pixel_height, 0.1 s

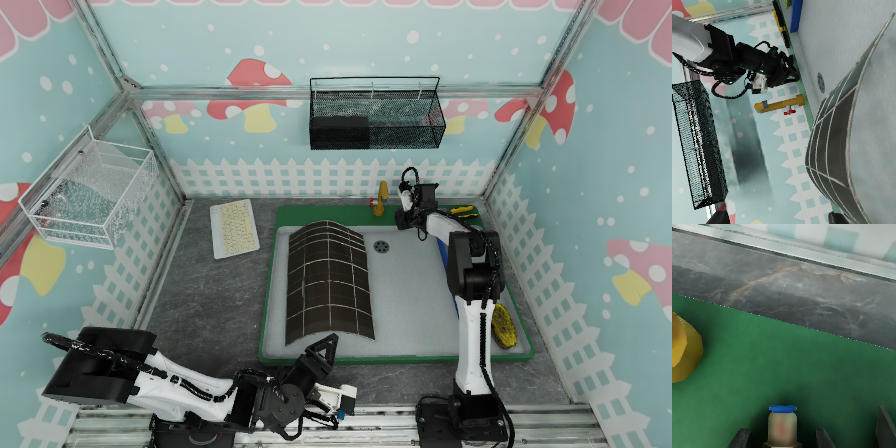R 238 827 720, -19 73 66, 96 0 28, 32. L -4 716 247, 57 17 81, -28 96 0, 46. Camera 878, 1 77 64, 100 -2 0

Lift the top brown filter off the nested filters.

R406210112503494500501 L331344143499500496499
